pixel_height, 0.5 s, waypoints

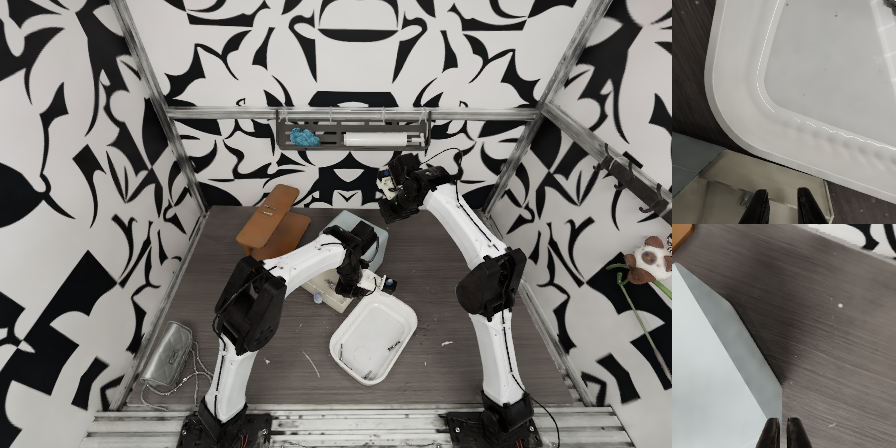R 168 608 622, -18 88 44, 92 -1 39, 3. L 79 727 431, 27 96 3, -34 12 -93, 15. Camera 820, 2 72 69, 100 -2 0

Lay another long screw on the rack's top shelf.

R388216212500500500499 L391328095467401483501
